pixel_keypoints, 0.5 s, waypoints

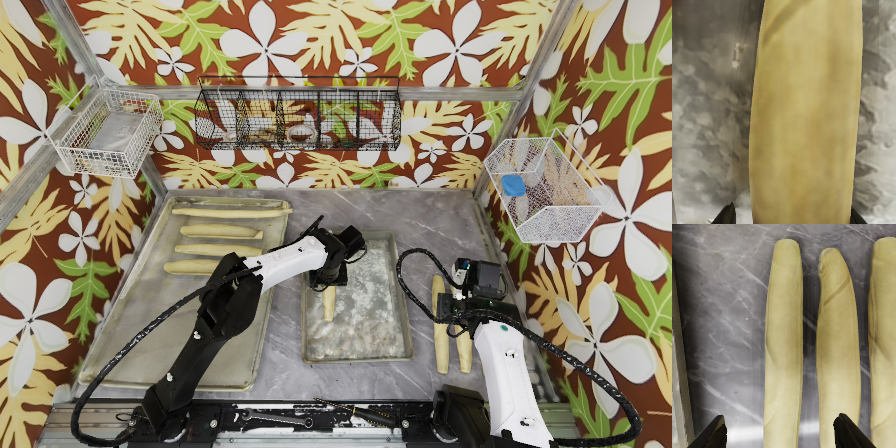R 282 206 811, 4 20 98, 99 9 -6, 54. L -27 168 969, -6 45 89, 99 -5 9, 56. Camera 881, 0 -63 -78

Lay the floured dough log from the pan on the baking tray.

R632630500602623500628628500 L494567505496586502489587508
